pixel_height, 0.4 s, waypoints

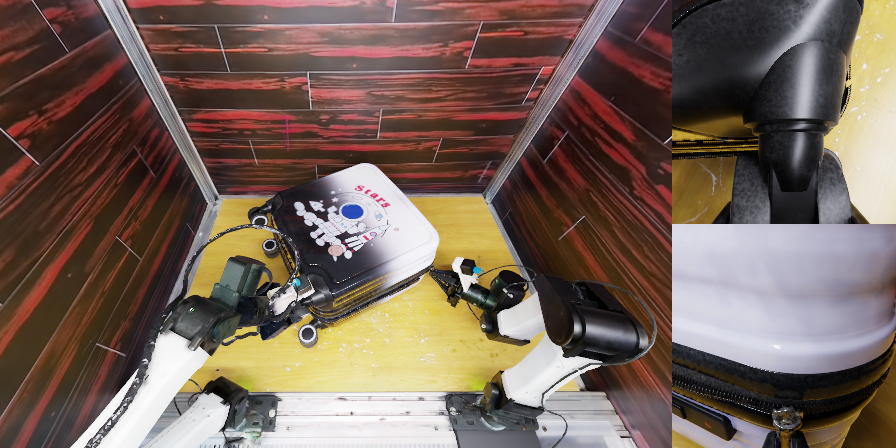R 281 689 370, -77 13 62, 63 0 78, 8. L -106 605 234, 51 79 34, 45 10 -89, 54. Camera 797, -1 78 63, 100 1 0

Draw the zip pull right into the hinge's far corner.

R422297103494484499495 L248309192521527524459
